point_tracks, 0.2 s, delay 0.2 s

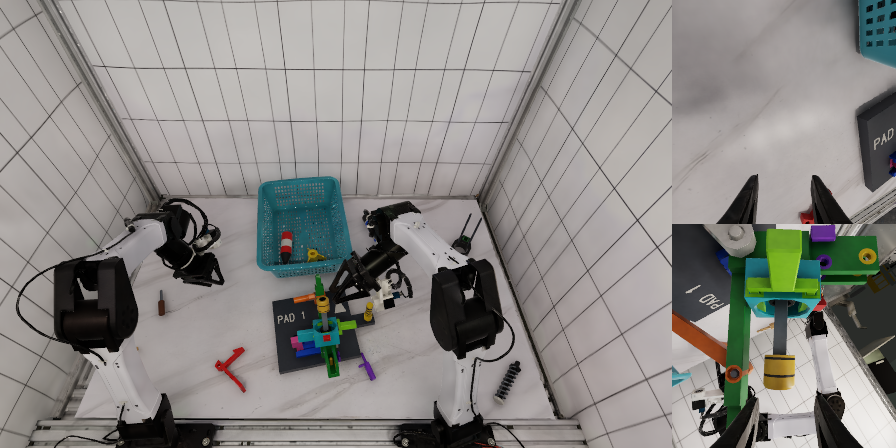R 2 154 772, -77 63 9, 16 33 -93, 40. L -324 154 923, 38 60 70, 91 -12 -39, 35. Camera 886, 0 -65 -76
0: (378.9, 259.5, 0.761)
1: (334.6, 286.2, 0.800)
2: (339.0, 300.1, 0.744)
10: (183.3, 257.7, 0.838)
11: (222.5, 281.1, 0.912)
12: (206.5, 282.2, 0.933)

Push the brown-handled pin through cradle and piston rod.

0: (378.9, 259.5, 0.761)
1: (334.6, 286.1, 0.800)
2: (339.1, 300.2, 0.744)
10: (166.1, 256.2, 0.846)
11: (201.6, 282.5, 0.923)
12: (182.9, 286.2, 0.932)
